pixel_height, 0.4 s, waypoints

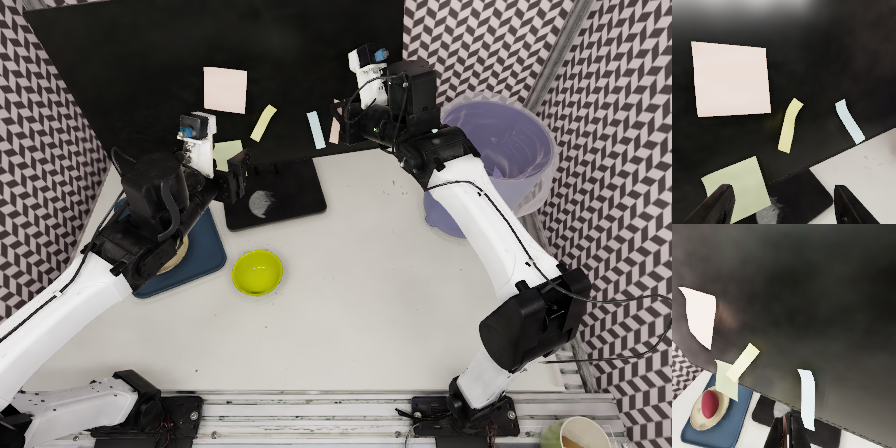R 7 482 559, -64 33 69, 77 30 57, 2. L -181 509 482, 28 17 95, 96 1 -28, 63. Camera 861, 1 84 55, 100 -1 0

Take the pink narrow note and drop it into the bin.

R421094396490522481498 L217116367498478509529
